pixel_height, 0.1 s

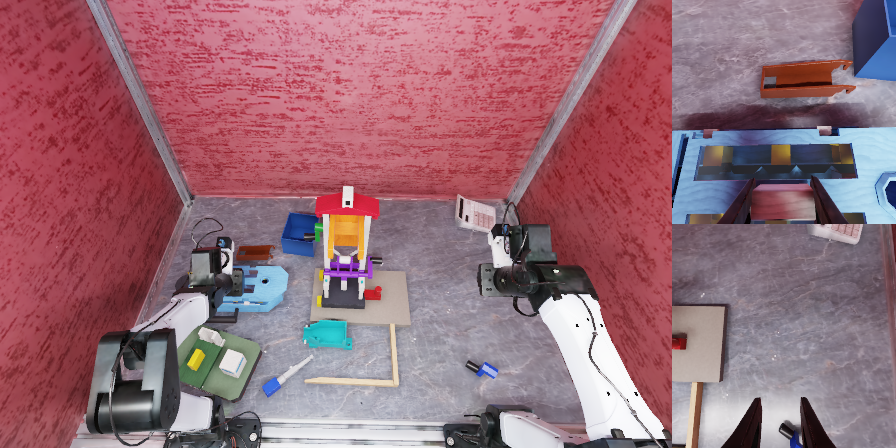R 349 671 404, 1 85 53, 100 0 -1, 27. L -277 809 495, 2 73 69, 100 -1 -2, 40. Camera 898, 0 76 65, 100 -1 0

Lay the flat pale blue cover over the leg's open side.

R488279227500500500501 L234278082499500500460
